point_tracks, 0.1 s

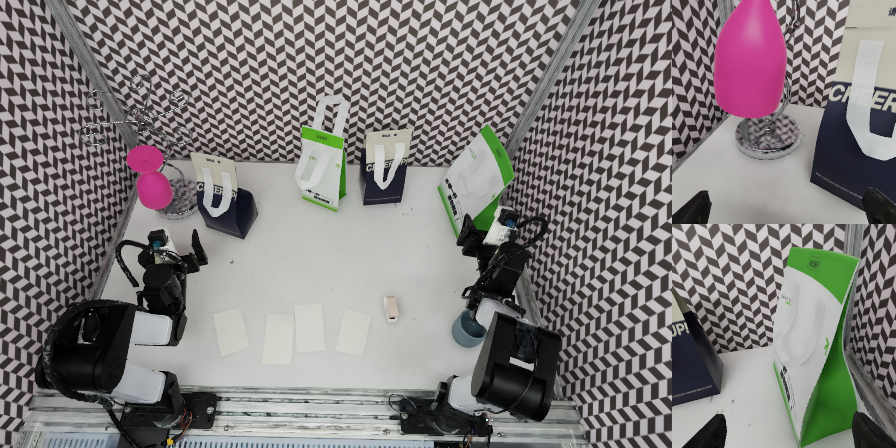R 355 -5 945, 9 -74 66, 98 17 6, 72. L -393 36 953, -22 -76 61, 98 -19 11, 94. Camera 970, 3 -55 -83
0: (491.1, 262.1, 0.866)
1: (464.2, 218.7, 0.943)
2: (500.8, 225.1, 0.948)
10: (173.2, 280.5, 0.879)
11: (198.6, 234.4, 0.960)
12: (151.1, 243.5, 0.947)

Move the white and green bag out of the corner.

0: (511.3, 248.2, 0.851)
1: (478.2, 207.3, 0.926)
2: (509.8, 211.8, 0.941)
